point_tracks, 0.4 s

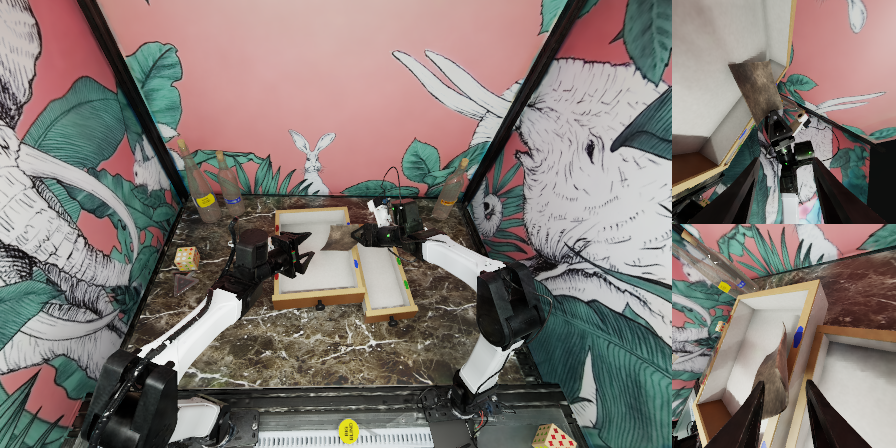R 70 35 905, -72 1 69, 69 9 72, 41. L -75 55 779, 65 -32 69, -7 -93 -36, 55. Camera 869, 5 -64 -77
0: (392.2, 236.2, 0.822)
1: (352.5, 234.9, 0.883)
2: (364.9, 236.0, 0.927)
10: (271.5, 263.2, 0.696)
11: (306.2, 231.7, 0.765)
12: (309.2, 257.3, 0.792)

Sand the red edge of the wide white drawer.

0: (389.7, 235.5, 0.829)
1: (351.3, 234.1, 0.893)
2: (362.3, 235.2, 0.932)
10: (271.5, 262.9, 0.695)
11: (306.3, 231.4, 0.765)
12: (309.3, 257.1, 0.792)
